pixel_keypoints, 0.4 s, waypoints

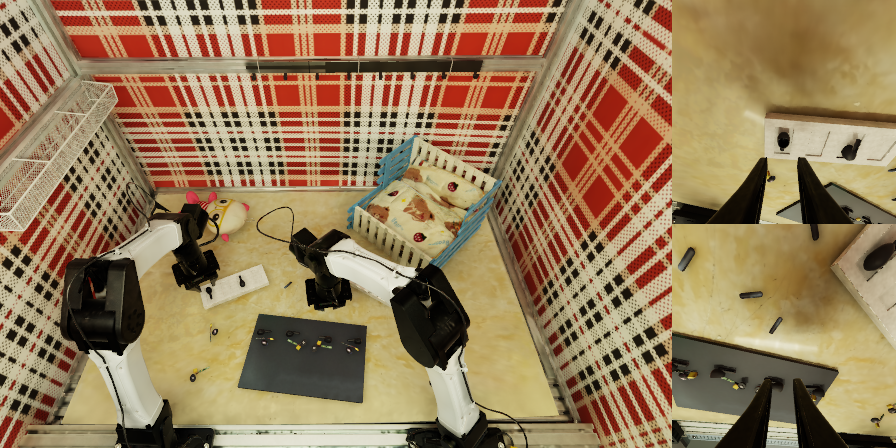R -19 203 888, -1 63 78, 99 -11 10, 21. L -344 160 941, 0 64 77, 87 -38 32, 29. Camera 885, 0 -64 -77

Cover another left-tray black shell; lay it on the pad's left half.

R482574556476605558493616539 L356552499380584501359598498
